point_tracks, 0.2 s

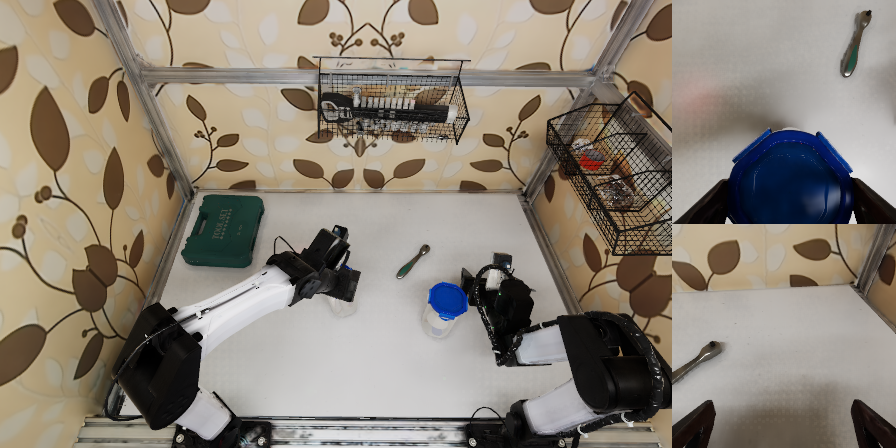R 376 128 925, 8 -51 86, 100 8 -5, 95. L -1 127 847, 27 15 95, 92 25 -30, 86. Camera 885, 0 -64 -77
0: (497.8, 307.4, 0.822)
1: (460.8, 272.3, 0.927)
2: (506.5, 276.2, 0.922)
10: (319.5, 277.9, 0.733)
11: (357.0, 285.2, 0.831)
12: (315.1, 271.8, 0.863)

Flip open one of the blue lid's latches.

0: (497.8, 307.4, 0.822)
1: (460.8, 272.2, 0.927)
2: (506.5, 276.2, 0.922)
10: (314.2, 283.3, 0.734)
11: (347.2, 291.9, 0.837)
12: (308.5, 277.4, 0.862)
